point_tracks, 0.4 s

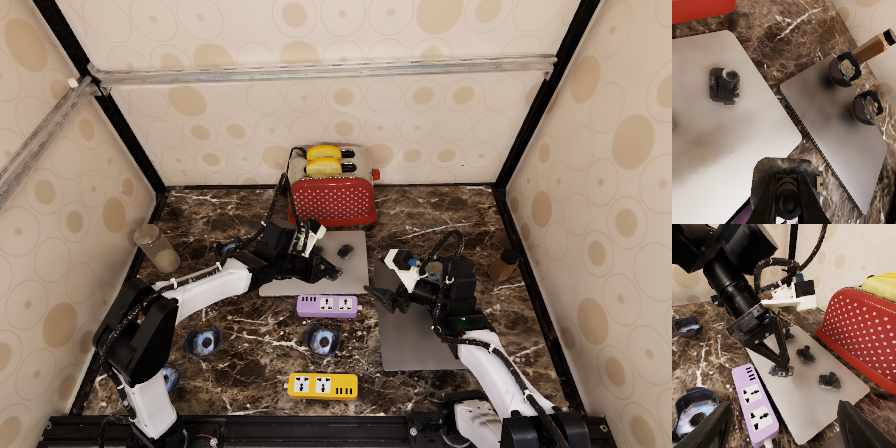R 93 113 799, -83 -27 49, 51 -73 46, 76. L -20 113 911, 75 15 65, 64 10 -76, 15. Camera 903, -3 -61 -79
0: (428.9, 293.9, 0.740)
1: (367.5, 291.8, 0.777)
2: (386.9, 258.0, 0.821)
10: (289.0, 264.9, 0.834)
11: (332.6, 269.8, 0.898)
12: (324.1, 267.1, 0.925)

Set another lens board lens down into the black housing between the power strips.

0: (409.1, 296.7, 0.740)
1: (347.4, 292.5, 0.762)
2: (366.9, 255.9, 0.800)
10: (263.9, 264.9, 0.798)
11: (316.3, 263.3, 0.833)
12: (313.6, 264.0, 0.852)
